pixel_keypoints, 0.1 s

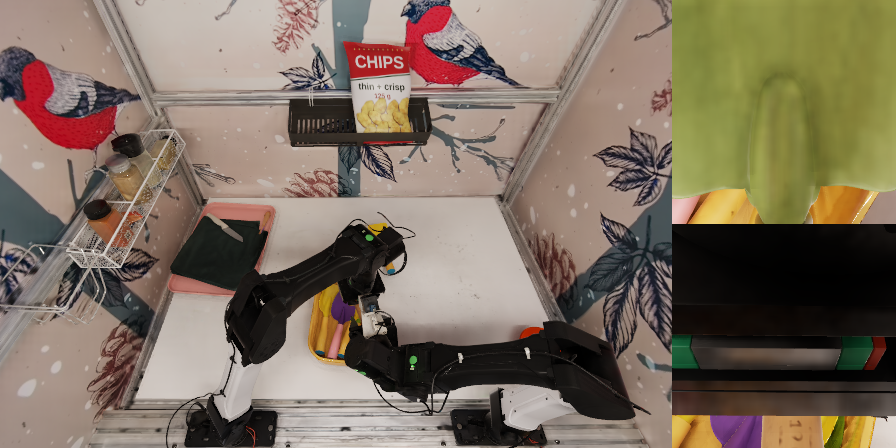R 67 229 780, -23 -34 91, 97 -21 16, 45. L 56 193 818, -2 61 79, 96 -21 19, 23. Camera 874, -1 -65 -76

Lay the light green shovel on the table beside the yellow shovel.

R546693509513648506541636509 L526579500526612497518614503
